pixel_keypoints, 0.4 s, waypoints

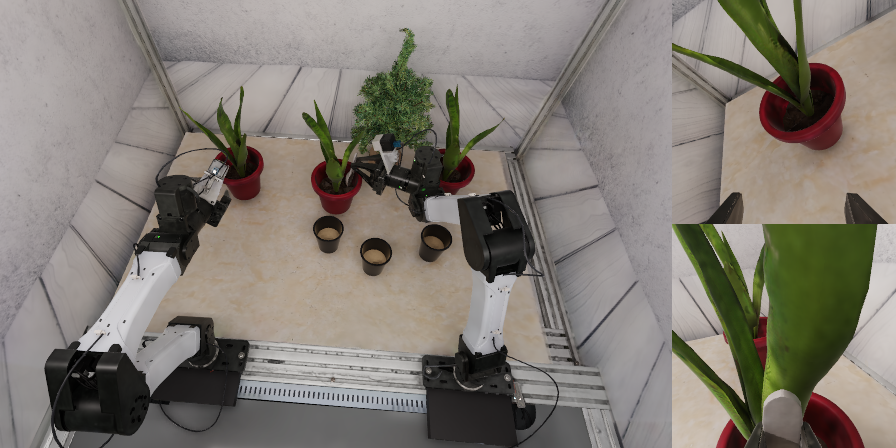R 55 -155 910, -90 -34 26, 43 -72 55, 18. L -291 -83 830, 3 -53 85, 85 46 26, 55. Camera 881, 1 -55 -84

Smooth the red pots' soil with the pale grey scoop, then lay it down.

R576421461528403464532393455 L359486500391458499364437501
